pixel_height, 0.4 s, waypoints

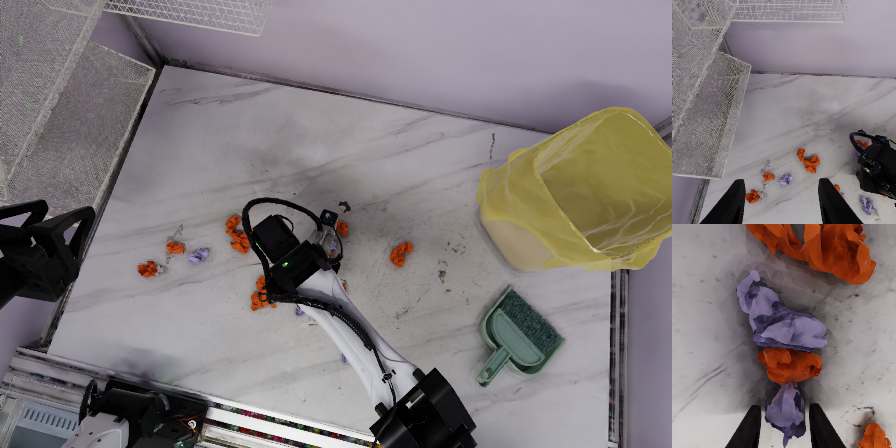R -45 751 107, 7 98 18, 94 -1 -34, 33. L -303 381 114, 13 59 79, 99 1 -16, 46. Camera 770, 0 97 26, 100 0 0

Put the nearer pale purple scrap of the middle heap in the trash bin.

R315268019500500500484 L062214389500501500501
